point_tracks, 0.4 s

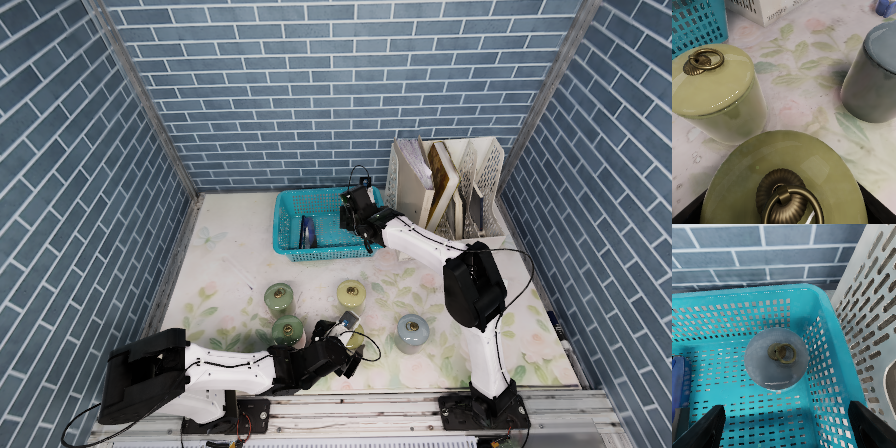R 82 -30 965, 3 -20 98, 100 0 -4, 89. L 30 290 813, 53 -12 84, 75 53 -40, 81. Camera 883, -2 -63 -78
0: (365.3, 221.7, 0.848)
1: (345.1, 214.3, 0.967)
2: (381.2, 214.2, 0.963)
10: (320.7, 359.4, 0.713)
11: (363.0, 350.8, 0.793)
12: (333.0, 324.4, 0.834)

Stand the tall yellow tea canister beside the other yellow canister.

0: (360.7, 213.2, 0.876)
1: (343.6, 204.7, 0.996)
2: (378.8, 206.4, 0.988)
10: (325.0, 356.9, 0.721)
11: (365.6, 343.3, 0.801)
12: (339.2, 322.0, 0.836)
